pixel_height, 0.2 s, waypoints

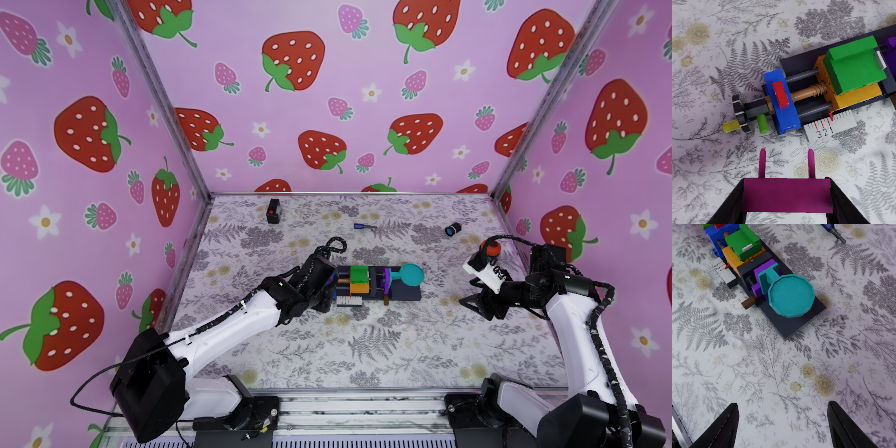R 335 701 357, -52 74 41, 63 1 78, 63. L -44 750 387, 20 82 53, 94 -1 -34, 52. Camera 883, 0 77 64, 100 0 0

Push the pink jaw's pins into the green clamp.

R470293182500500500501 L328286144510477496459
